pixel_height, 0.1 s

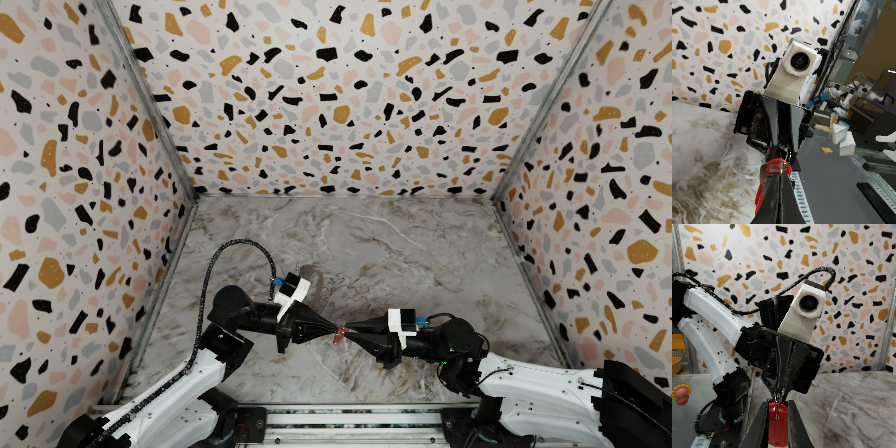R 39 596 237, -97 -22 9, 10 -3 99, 14. L -3 599 243, 98 -6 -17, -18 -33 -92, 2. Camera 875, 1 76 64, 100 -2 0

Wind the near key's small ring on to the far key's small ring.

R352331279500499500501 L329328274499500500498
